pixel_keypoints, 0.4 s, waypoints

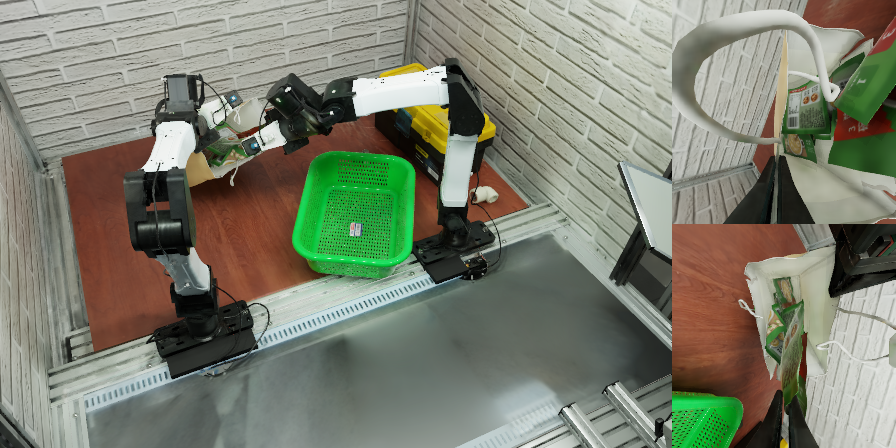R -152 -205 1290, -60 2 80, -39 -88 -27, 5. L -307 -223 1299, -5 -17 98, 55 82 17, 2. Camera 1025, 0 -70 -71

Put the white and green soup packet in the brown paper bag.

R446363537418376531415365532 L356355500368359499365350500
